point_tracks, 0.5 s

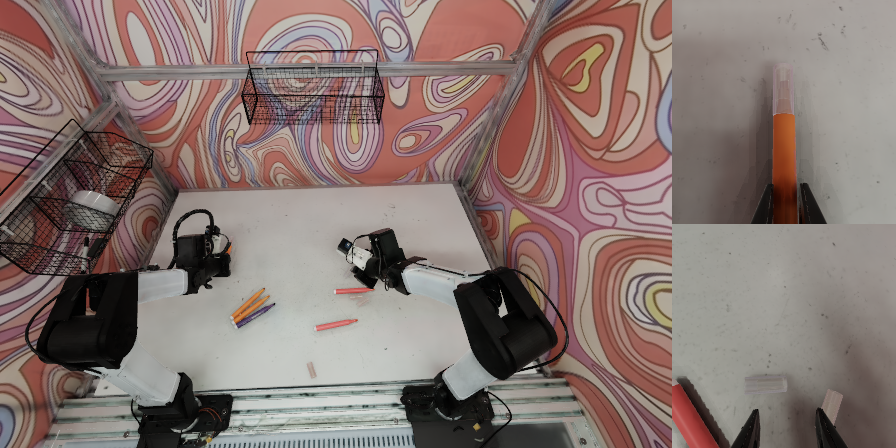R 61 125 845, -44 9 89, 52 -78 34, 36. L -352 113 897, 4 -7 100, 100 0 -4, 14. Camera 792, -1 -63 -78
0: (380.1, 268.1, 0.738)
1: (351.9, 274.1, 0.835)
2: (361.2, 258.4, 0.854)
10: (205.6, 268.7, 0.777)
11: (229.9, 259.9, 0.896)
12: (219.3, 259.9, 0.897)

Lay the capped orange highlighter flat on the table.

0: (389.2, 262.0, 0.732)
1: (360.4, 264.1, 0.835)
2: (374.9, 254.0, 0.853)
10: (205.2, 272.8, 0.782)
11: (225.5, 265.6, 0.902)
12: (219.2, 265.8, 0.902)
